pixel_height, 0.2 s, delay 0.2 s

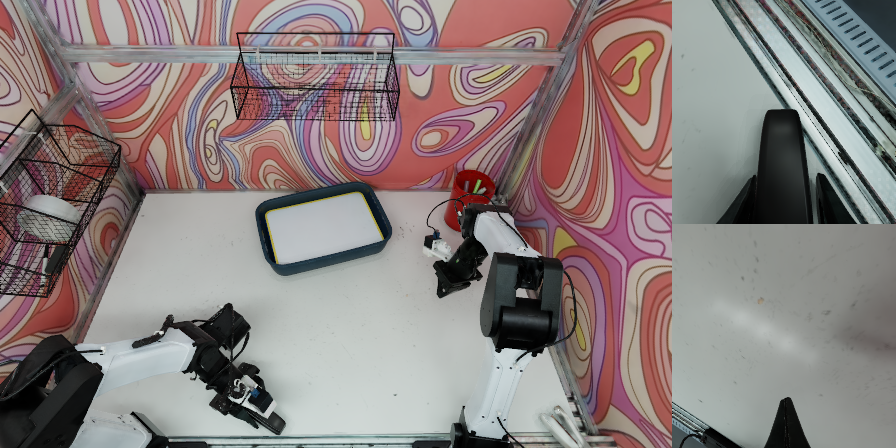R 249 813 478, -29 95 -13, 87 31 38, 0. L -160 860 223, 56 74 -36, -53 -1 -85, 39. Camera 883, 0 76 65, 100 0 0

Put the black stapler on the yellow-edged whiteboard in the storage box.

R441293071 L262411023502499499461
